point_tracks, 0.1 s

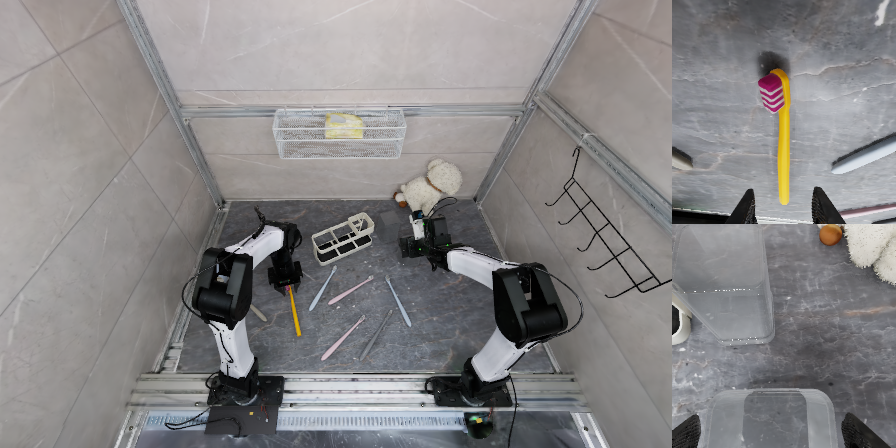R 270 64 965, -15 -7 99, 98 -17 13, 85. L -151 217 885, 7 82 57, 96 -21 18, 30. Camera 877, -1 -65 -76
0: (428.4, 247.5, 0.846)
1: (398.0, 244.8, 0.958)
2: (425.9, 239.6, 0.972)
10: (282.8, 263.4, 0.817)
11: (297.3, 288.7, 0.889)
12: (282.0, 292.6, 0.880)

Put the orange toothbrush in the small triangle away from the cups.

0: (434.6, 248.0, 0.807)
1: (402.0, 245.4, 0.918)
2: (431.1, 240.1, 0.933)
10: (283.0, 264.6, 0.830)
11: (297.4, 289.0, 0.904)
12: (282.3, 293.0, 0.895)
